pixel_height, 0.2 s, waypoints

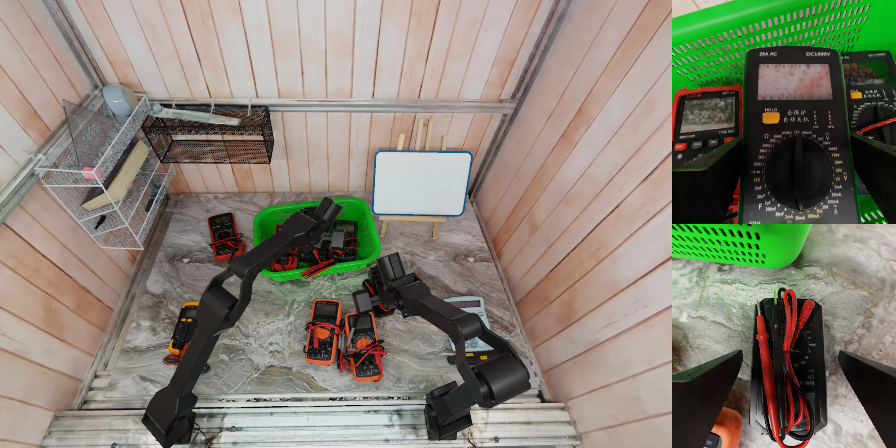R 129 870 441, -15 86 48, 96 0 30, 86. L -69 829 609, -5 84 54, 99 10 -6, 77. Camera 907, 0 78 63, 100 0 0

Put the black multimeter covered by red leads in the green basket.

R380295032500501500500 L314240072498500500460
